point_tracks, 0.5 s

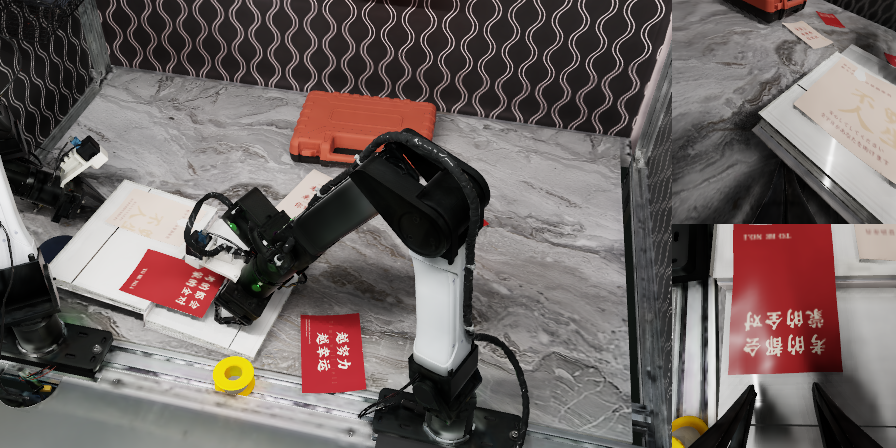R -165 124 1170, -54 46 70, 34 -64 69, 57. L -409 -28 1343, 81 31 50, 30 51 -81, 0. Camera 938, 0 -72 -70
0: (266.5, 271.6, 1.086)
1: (218.8, 322.0, 1.144)
2: (240.5, 286.8, 1.197)
10: (38.8, 186.3, 1.284)
11: (107.0, 211.3, 1.335)
12: (106.3, 205.8, 1.351)

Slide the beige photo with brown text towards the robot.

0: (253.4, 264.7, 1.089)
1: (205.4, 314.1, 1.147)
2: (227.5, 279.4, 1.199)
10: (38.7, 186.3, 1.283)
11: (106.9, 211.4, 1.335)
12: (106.3, 205.8, 1.351)
